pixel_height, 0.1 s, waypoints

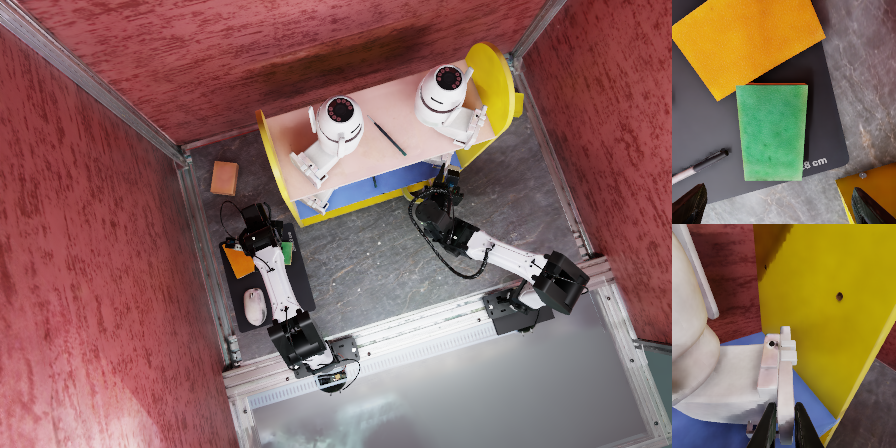R 293 1112 319, 23 17 96, 97 -3 -23, 10. L -196 1226 117, -10 99 3, 6 -2 100, 91. Camera 1328, 0 99 15, 100 0 0

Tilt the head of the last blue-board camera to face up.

R446169216499498501490 L272251103495498497501
